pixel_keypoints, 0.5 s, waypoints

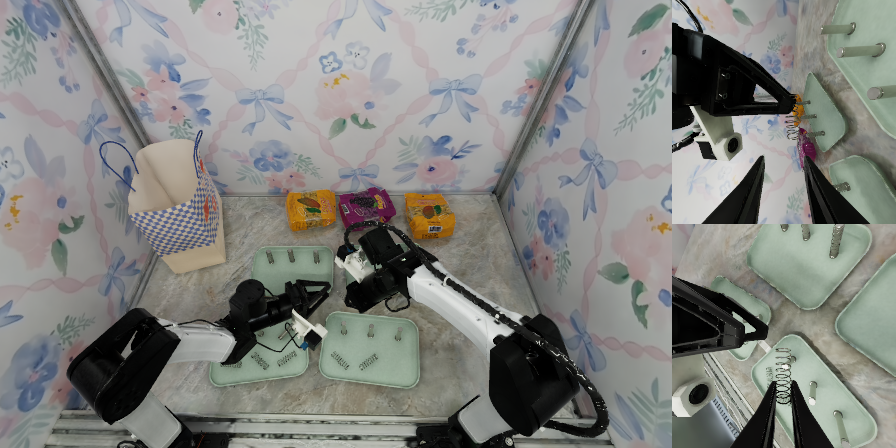R 36 181 807, -48 46 75, 73 -27 63, 16. L -29 161 817, 88 -28 38, -12 64 75, 41. Camera 878, -3 -64 -76

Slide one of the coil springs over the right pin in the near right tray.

R541582494509606505514600492 L451624514496605515498584509
